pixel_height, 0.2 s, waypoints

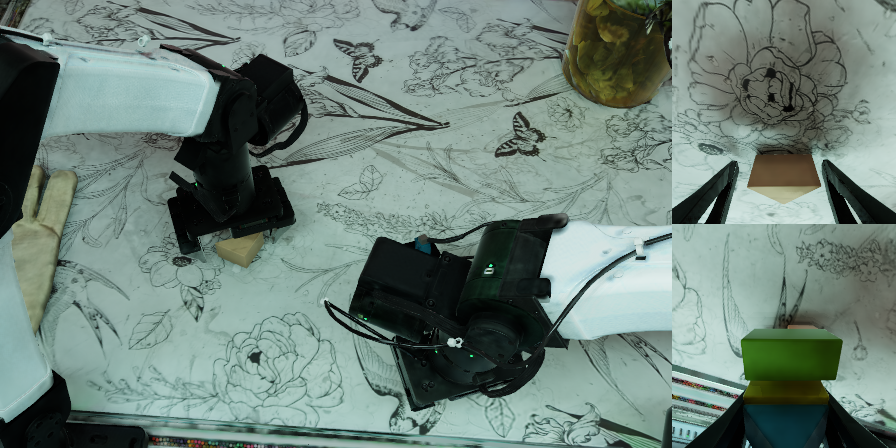R 113 649 249, -2 99 16, 96 -3 29, 59. L -109 679 421, 0 100 -1, 94 0 33, 82. Camera 701, 1 83 55, 100 -1 0

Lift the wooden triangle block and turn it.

R444374051500501500459 L238243021500500500501
